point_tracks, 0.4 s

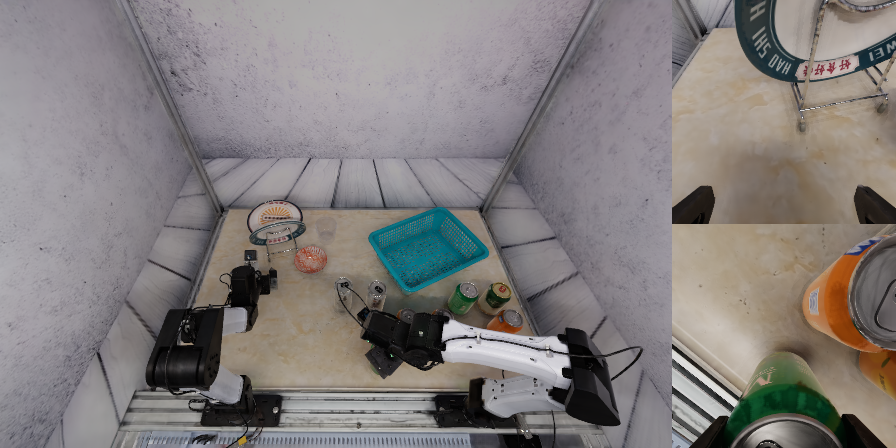R 124 337 746, -17 47 87, 75 -51 42, 66. L -265 161 951, -9 -33 94, 100 -2 9, 88. Camera 898, -1 -66 -75
0: (399.6, 347.7, 0.642)
1: (371.6, 363.2, 0.728)
2: (393.7, 340.6, 0.764)
10: (250.2, 291.7, 0.838)
11: (273.6, 271.4, 0.955)
12: (240.8, 272.4, 0.946)

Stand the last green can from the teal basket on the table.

0: (397.8, 348.1, 0.653)
1: (368.0, 360.6, 0.740)
2: (388.3, 339.8, 0.776)
10: (250.2, 291.8, 0.838)
11: (273.6, 271.3, 0.955)
12: (240.8, 272.4, 0.946)
